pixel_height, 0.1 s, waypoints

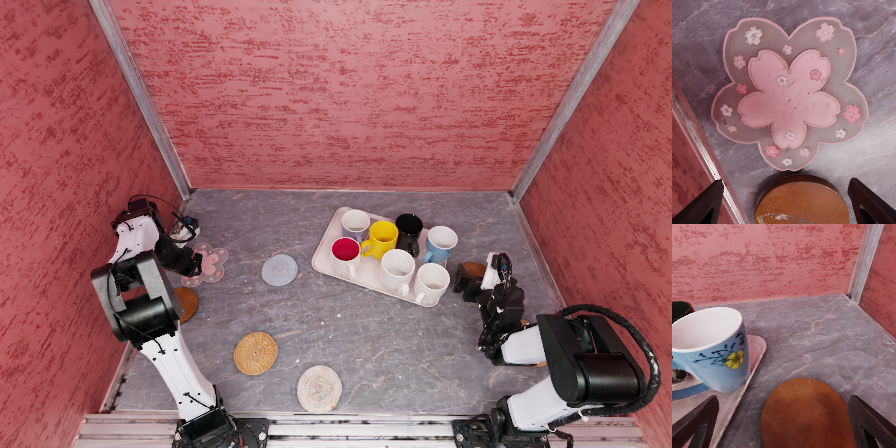R 388 786 489, 9 24 97, 99 4 -10, 95. L -414 815 514, 5 98 19, 95 2 -32, 91. Camera 883, 1 77 63, 100 -1 0

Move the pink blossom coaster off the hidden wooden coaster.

L183270066495501498499
